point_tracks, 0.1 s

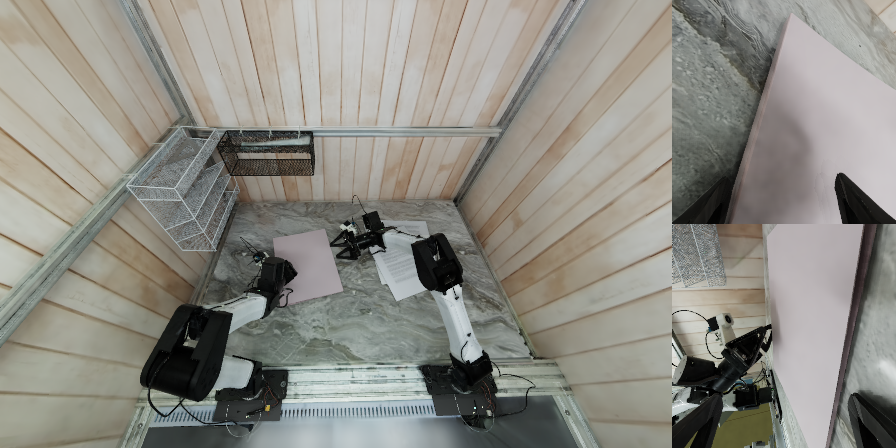R 0 105 879, -94 33 9, 27 57 78, 93. L -206 179 843, -5 -15 99, 79 -62 -6, 75. Camera 802, 0 -63 -77
0: (364.8, 240.7, 0.869)
1: (332.2, 243.2, 0.835)
2: (339.7, 256.6, 0.923)
10: (275.1, 284.0, 0.724)
11: (291.8, 263.3, 0.840)
12: (272.7, 278.3, 0.845)

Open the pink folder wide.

0: (360.8, 241.4, 0.866)
1: (327.8, 243.9, 0.833)
2: (336.1, 257.4, 0.921)
10: (275.1, 283.9, 0.724)
11: (291.7, 263.4, 0.840)
12: (272.8, 278.2, 0.845)
